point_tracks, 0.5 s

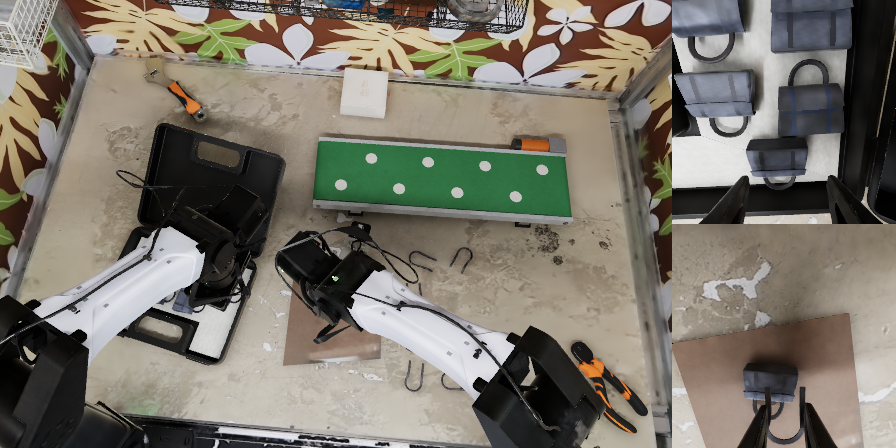R 15 120 836, 4 14 99, 97 24 -7, 26. L -191 100 845, -11 33 94, 35 -87 35, 55. Camera 875, 1 -37 -93
0: (343.3, 295.9, 0.718)
1: (331.7, 292.3, 0.838)
2: (358.3, 299.2, 0.835)
10: (214.9, 265.0, 0.733)
11: (232.3, 263.1, 0.858)
12: (213.2, 303.5, 0.832)

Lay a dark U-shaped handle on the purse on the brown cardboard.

0: (332.5, 297.8, 0.721)
1: (329.5, 292.6, 0.842)
2: (349.5, 299.4, 0.837)
10: (211.6, 266.0, 0.728)
11: (229.2, 265.5, 0.854)
12: (211.0, 306.1, 0.827)
